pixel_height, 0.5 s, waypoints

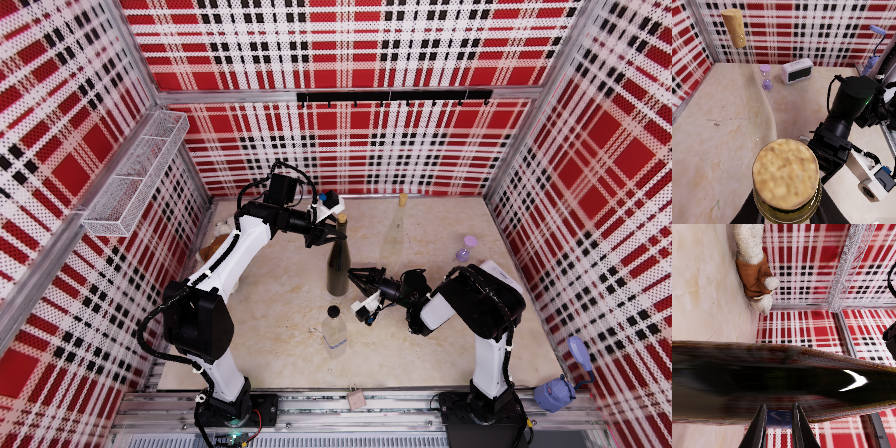R 40 765 442, -89 2 45, -1 -100 2, 19. L 6 608 477, 90 44 7, 8 0 -100, 30. Camera 898, -1 77 64, 100 1 0

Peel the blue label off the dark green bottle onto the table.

R356274132500487500494 L341232289498501500470
